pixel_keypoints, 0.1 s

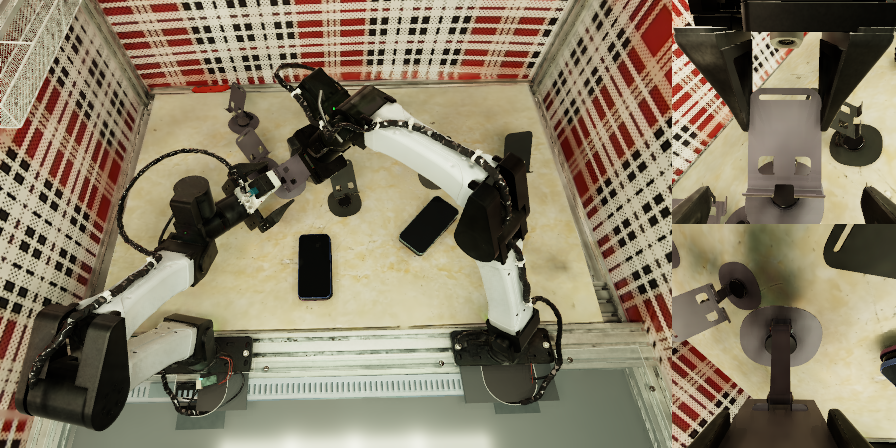R -67 -121 803, -46 22 86, 55 83 8, 58. L -124 -80 791, 68 -51 52, 55 83 9, 90. Camera 829, -2 -47 -88

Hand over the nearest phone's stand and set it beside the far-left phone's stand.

R494378500463401502473424498 L402476520464469519433400519
